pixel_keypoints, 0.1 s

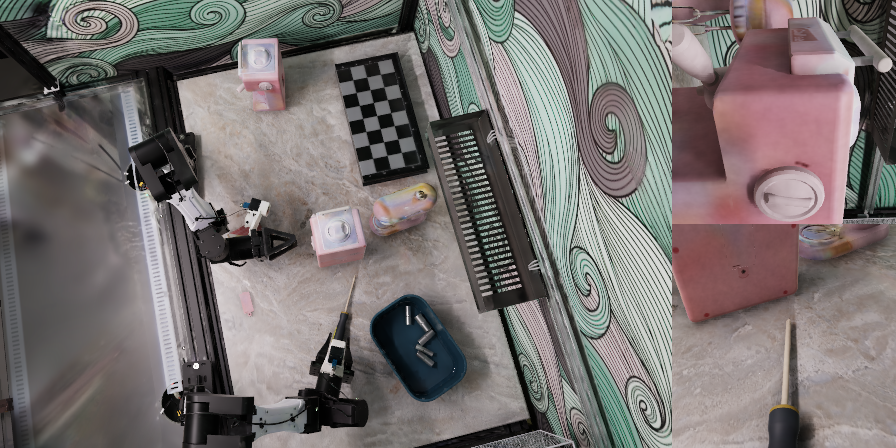R 6 277 1305, 21 -81 55, 97 22 -4, 39. L -106 41 1292, 99 -13 4, 2 -20 -98, 64. Camera 1417, 0 -24 -97

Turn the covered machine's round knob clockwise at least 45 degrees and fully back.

R492746500490667500516678500 L411540498460523499463532499
